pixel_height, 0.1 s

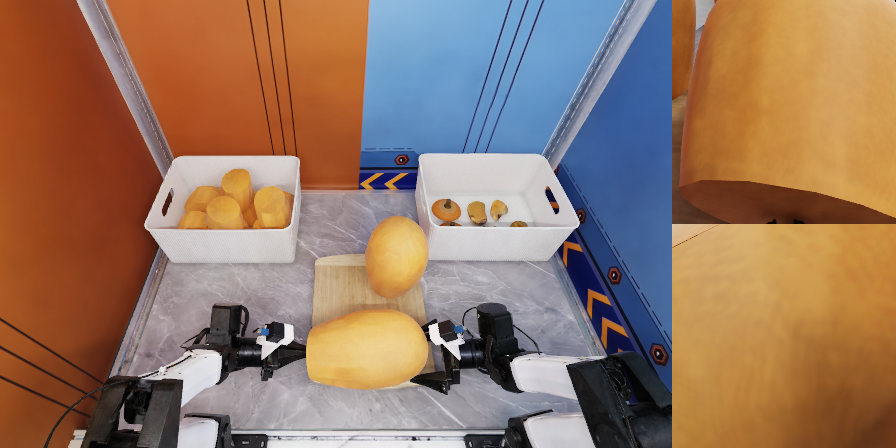R 163 794 300, -98 22 3, 5 11 99, 93. L -74 789 309, 97 24 9, 10 0 -100, 8. Camera 873, 0 76 65, 100 1 0

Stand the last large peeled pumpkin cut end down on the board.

R418348128513496505500 L313342123514514489499
